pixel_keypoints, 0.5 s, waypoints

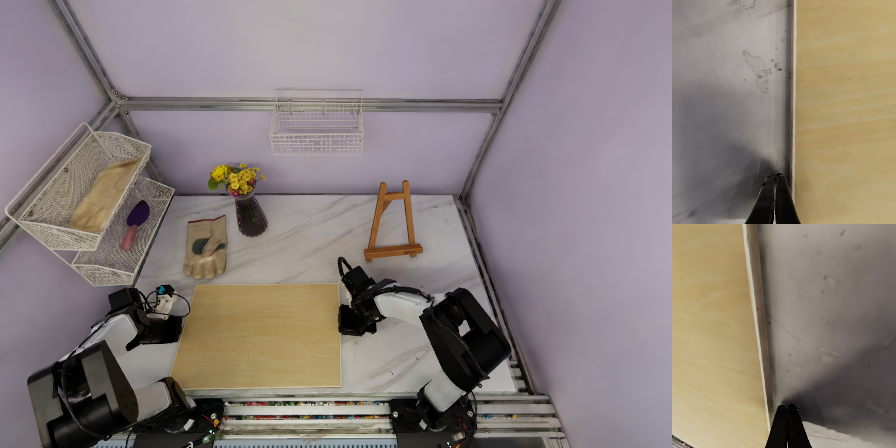R 28 303 898, -36 61 71, 93 23 28, 0. L -446 298 890, 10 32 94, 99 -7 -9, 0. Camera 902, 1 -63 -78

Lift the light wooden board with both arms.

R528633503507658503513659503 L317662504347662503340663502
